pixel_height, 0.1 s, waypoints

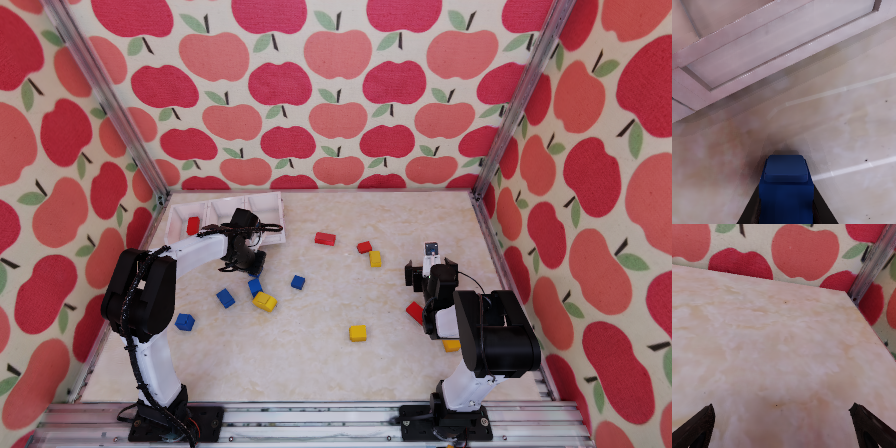R 257 803 520, 12 36 93, 98 -18 -6, 94. L -255 846 537, 7 96 29, 96 1 -27, 31. Camera 873, -1 77 64, 100 1 0

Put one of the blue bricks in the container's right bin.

L256235107510480499484
